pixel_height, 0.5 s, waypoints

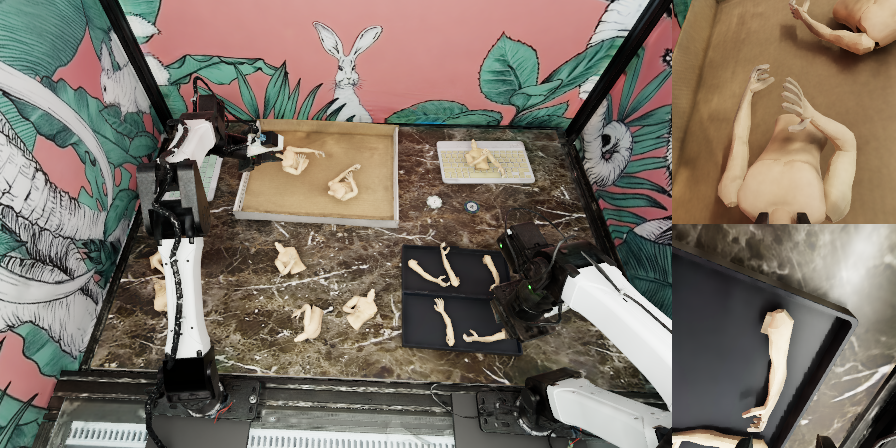R 315 744 244, 0 100 -3, 28 -3 -96, 28. L -153 755 685, 80 56 24, -2 42 -90, 13. Camera 831, -1 84 54, 100 1 0

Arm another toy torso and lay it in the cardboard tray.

R506325088500499501499 L278164061490500502487
